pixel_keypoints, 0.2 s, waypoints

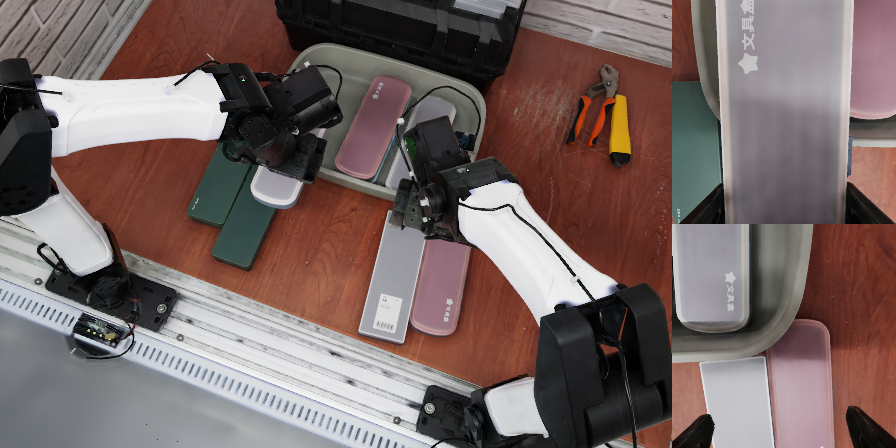R 159 -6 880, 11 11 99, 95 27 -14, 87. L -76 -101 907, 10 9 99, 94 31 -13, 74. Camera 898, 0 -41 -91

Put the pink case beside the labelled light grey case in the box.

R619500485574498487647527488 L442348513484391511436366511
